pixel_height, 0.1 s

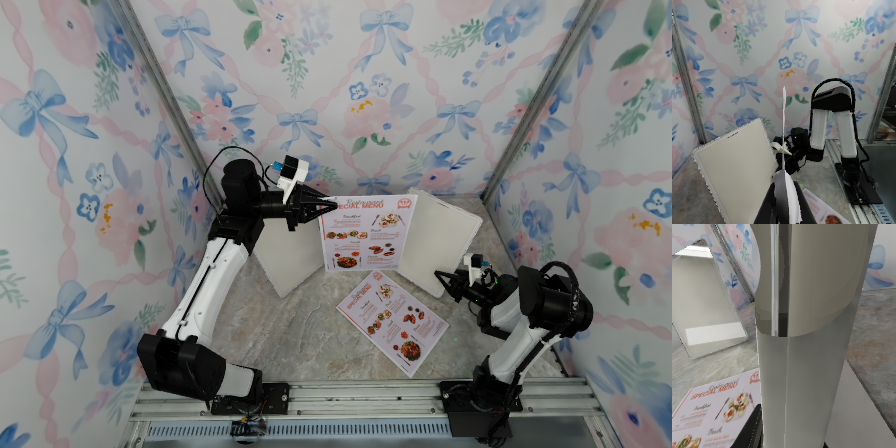R 318 784 442, -75 8 65, 63 37 68, 22. L -18 431 410, 100 0 0, 0 -2 -100, 8. Camera 885, -1 77 64, 100 2 0

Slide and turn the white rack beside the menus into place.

R440274097500500500528 L331204454500500500492
